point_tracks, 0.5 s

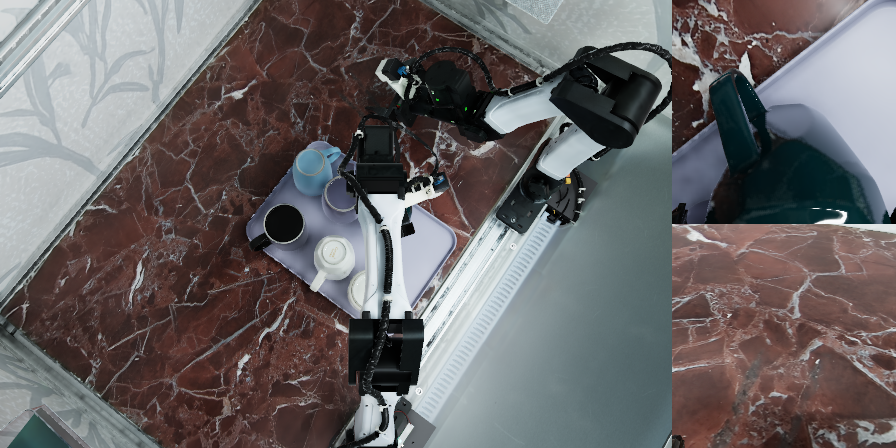R 97 -280 1051, -75 -35 56, 47 -88 8, 94. L 106 -31 970, 25 13 96, 29 94 -20, 93. Camera 1040, -1 -20 -98
0: (431.0, 102.6, 0.984)
1: (369.4, 113.6, 1.046)
2: (394.7, 67.2, 1.056)
10: (380.5, 197.0, 0.855)
11: (399.9, 235.6, 0.958)
12: (381.9, 181.4, 0.981)

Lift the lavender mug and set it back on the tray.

0: (431.0, 102.7, 0.983)
1: (369.3, 113.6, 1.046)
2: (394.6, 67.2, 1.056)
10: (375.5, 188.8, 0.788)
11: (403.6, 221.8, 0.895)
12: (362.8, 174.8, 0.915)
